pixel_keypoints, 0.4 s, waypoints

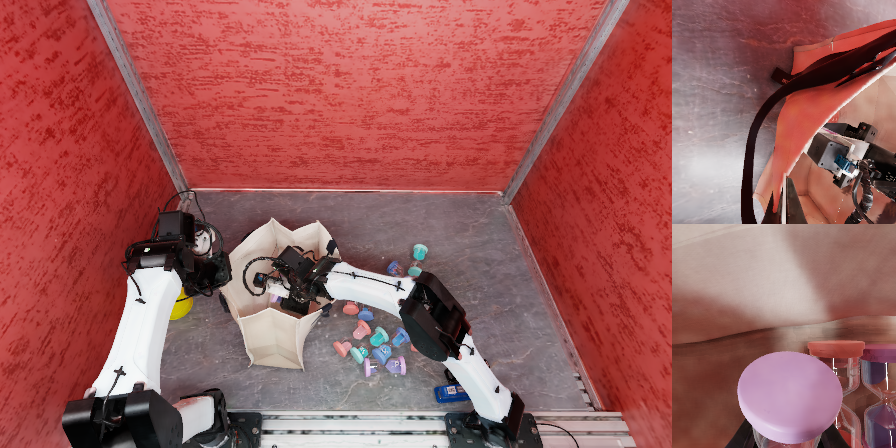R -127 205 914, -42 41 81, 19 -83 52, 35. L -250 122 776, 22 25 94, 92 -36 -12, 2. Camera 888, 2 -63 -77

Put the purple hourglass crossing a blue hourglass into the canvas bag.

R469596502451625505456600500 L360570500395578500388581499
